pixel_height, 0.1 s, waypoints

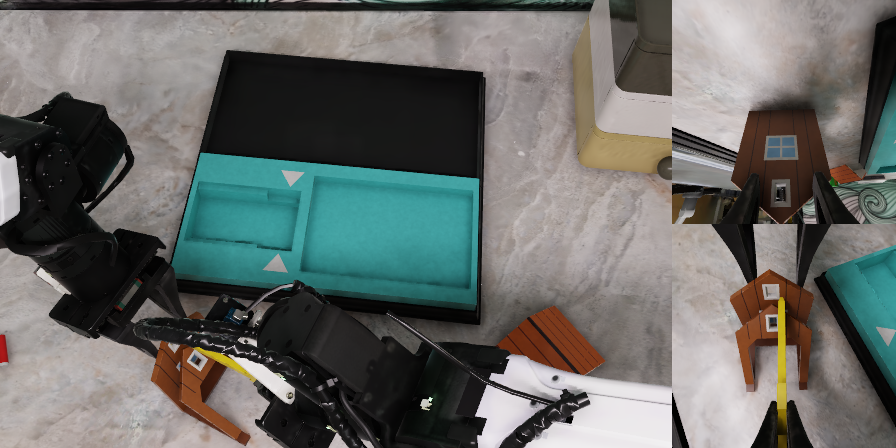R -66 635 199, -57 75 33, 48 -1 88, 6. L -172 640 252, 41 88 -22, 48 0 88, 36. Camera 731, -1 87 50, 100 1 0

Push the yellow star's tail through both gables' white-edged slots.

R268384093499500500494 L161332088500500500501
